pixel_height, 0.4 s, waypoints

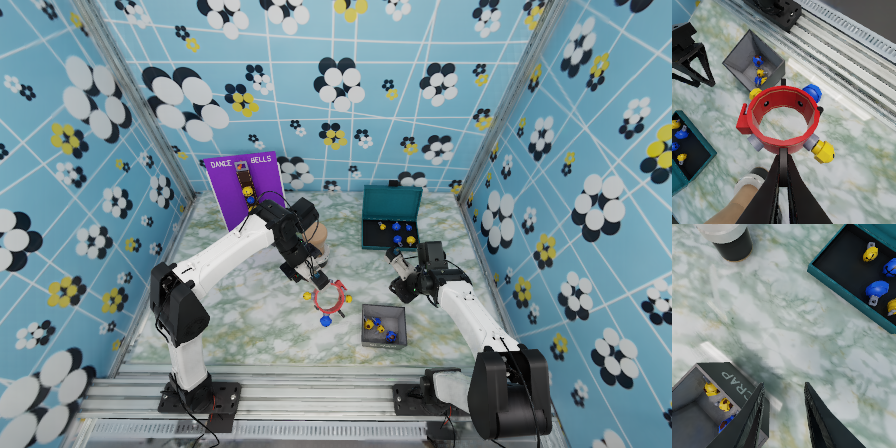R 183 776 392, -33 85 41, 80 2 61, 41. L -56 687 358, 41 88 -24, -75 18 -64, 8. Camera 880, 0 78 63, 100 0 0

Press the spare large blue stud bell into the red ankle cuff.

R403239106510563500512 L315281192500500500492
